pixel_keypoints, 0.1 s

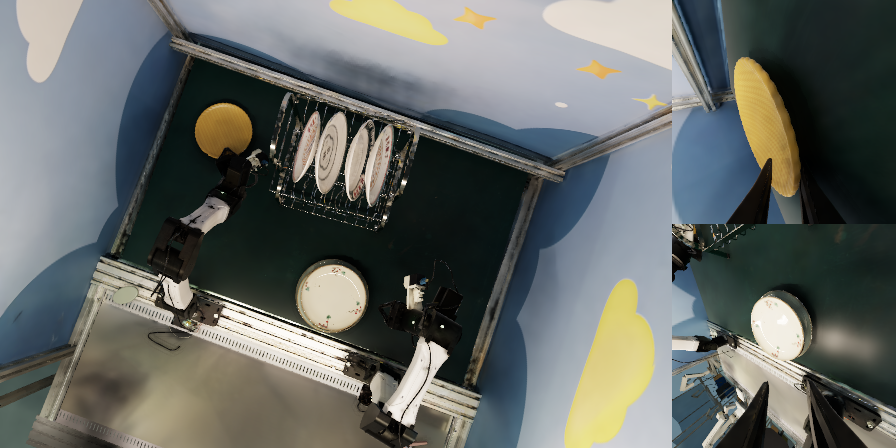R 139 229 1240, -53 -12 84, 79 27 54, 39. L -335 -218 1455, -26 -71 65, 18 63 76, 26. Camera 1457, 0 -7 -100

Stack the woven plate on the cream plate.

R583648499544625497562632500 L399433501396400495394394509
